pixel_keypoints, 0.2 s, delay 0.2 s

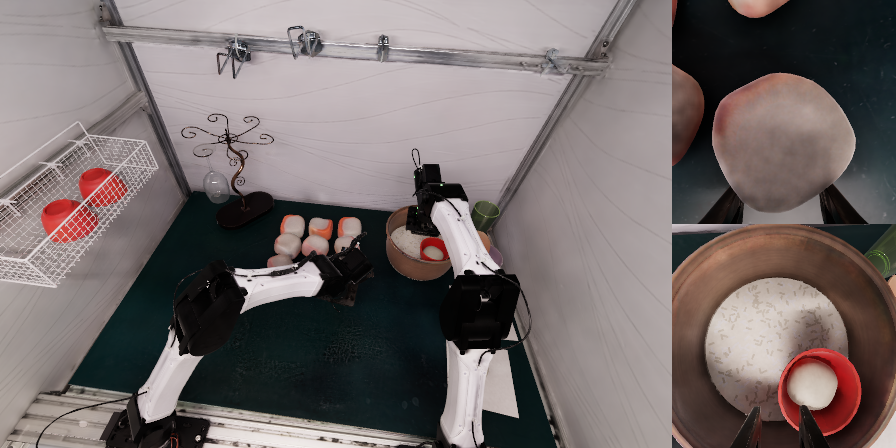R 250 17 865, 18 30 94, 96 14 -23, 25. L 11 196 873, 9 30 95, 97 20 -16, 51. Camera 804, 4 -69 -72

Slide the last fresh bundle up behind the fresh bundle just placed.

R592492514581513509594516511 L503583528516594527496587524
